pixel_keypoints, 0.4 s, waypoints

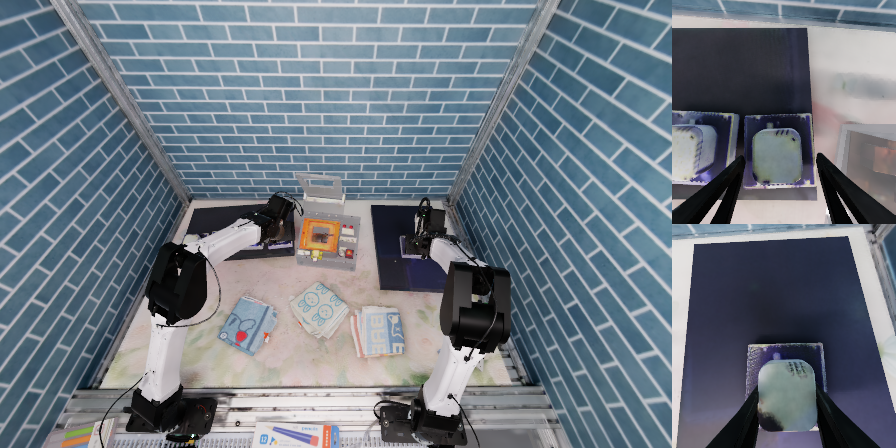R 279 73 902, 3 8 100, 100 5 -4, 50. L -204 34 926, -8 9 99, 99 -9 8, 75. Camera 800, 1 -64 -77

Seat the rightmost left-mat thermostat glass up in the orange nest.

R589532502573533501582534503 L440513516456515513433518514
